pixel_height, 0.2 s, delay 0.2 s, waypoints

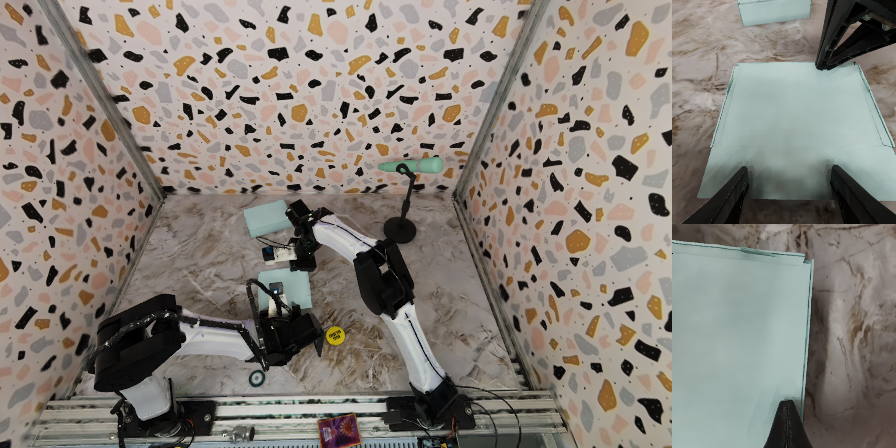R -118 803 519, -39 92 -3, -23 -7 97, 0. L -140 804 389, -15 55 82, 98 0 18, 57. Camera 858, 1 75 66, 100 -1 0

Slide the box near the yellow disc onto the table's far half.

R295271050496501498500 L282311035502501502499
